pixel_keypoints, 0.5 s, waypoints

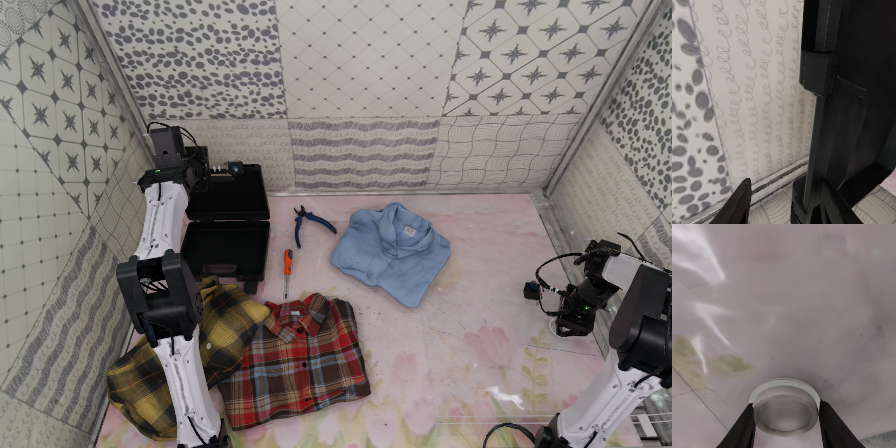R 540 238 932, 1 65 76, 49 -66 56, 47. L -328 -149 973, 0 -30 95, 2 95 30, 49. Camera 893, -1 -64 -77

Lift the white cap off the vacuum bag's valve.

R747608492727662495733631488 L349444468368445470365407470
